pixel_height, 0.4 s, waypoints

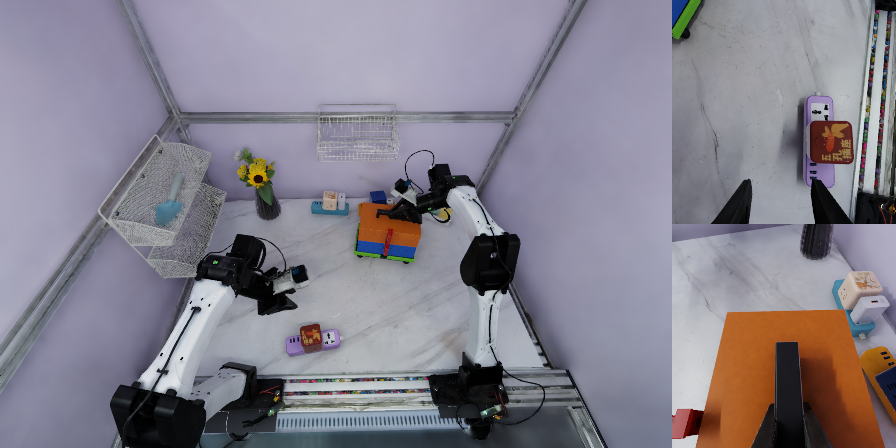R 189 679 613, -82 56 12, 16 3 99, 16. L -116 680 313, 58 81 12, 21 -1 -98, 40. Camera 874, 0 77 64, 100 0 0

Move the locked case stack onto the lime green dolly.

R392215186504500500484 L292299194500500500501
